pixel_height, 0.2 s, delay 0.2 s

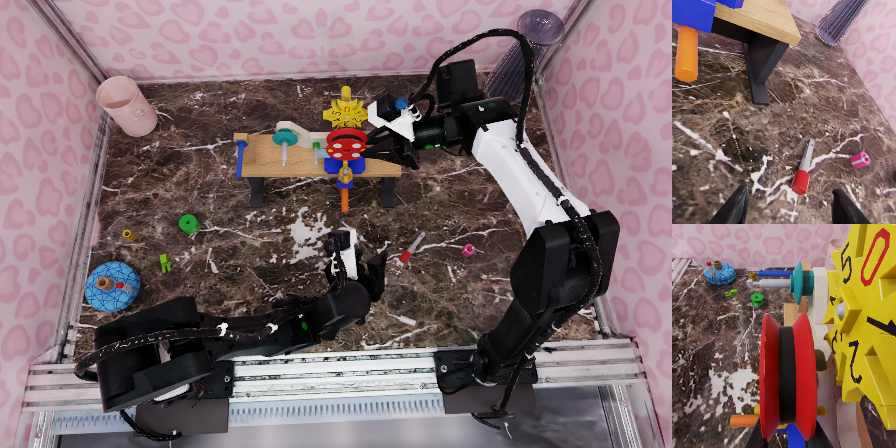R 58 649 391, -90 43 2, 1 -2 100, 24. L 70 774 219, 49 39 78, 82 -50 -27, 51. Camera 879, 0 94 34, 100 0 0

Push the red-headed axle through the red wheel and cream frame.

R367150225497499501486 L385262066508527535499
